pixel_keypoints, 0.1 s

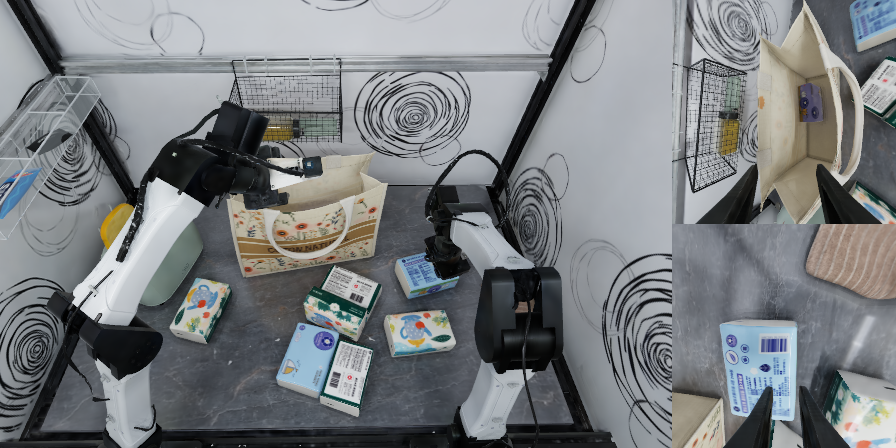R 256 108 919, 15 49 86, 29 81 -51, 23. L -105 -82 737, 33 -4 94, 16 99 -1, 56. Camera 879, 1 -64 -77

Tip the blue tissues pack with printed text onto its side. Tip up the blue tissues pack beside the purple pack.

R611535500604558498609577502 L405452464444483470431430475
